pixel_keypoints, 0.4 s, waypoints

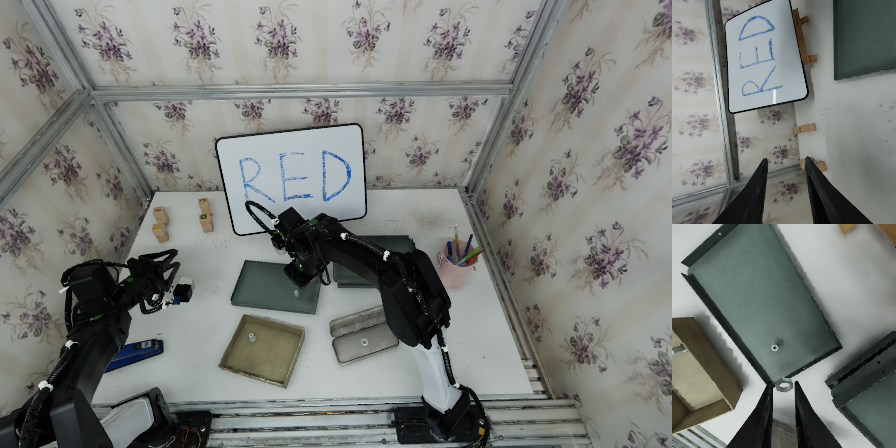R -84 143 886, -19 51 84, 66 -57 50, 18. L -387 84 811, 39 -49 78, -9 82 56, 34. Camera 863, 0 -65 -76

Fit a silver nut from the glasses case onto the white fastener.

R471560526463592528469583520 L296601500341567502337537498
